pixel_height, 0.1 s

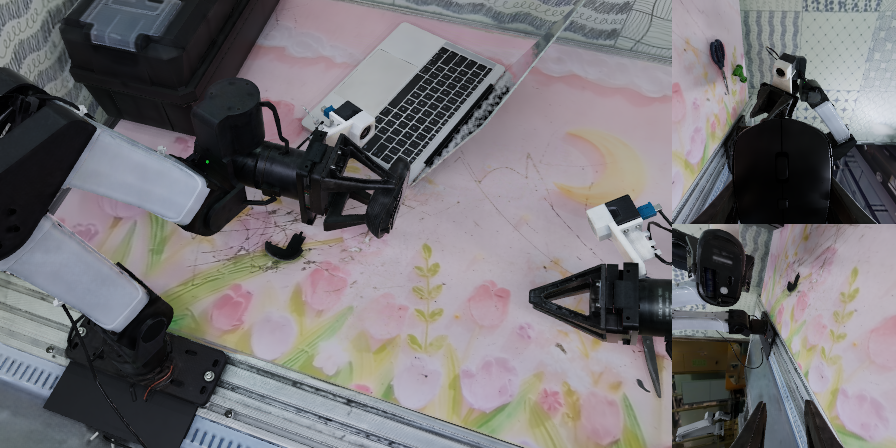R 206 564 248, -90 35 24, 40 90 16, 30. L 36 518 353, 95 1 -32, 2 -100 1, 57. Camera 699, -3 85 52, 100 3 0

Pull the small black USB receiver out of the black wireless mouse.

R517274155495508521501 L383198180500500500487
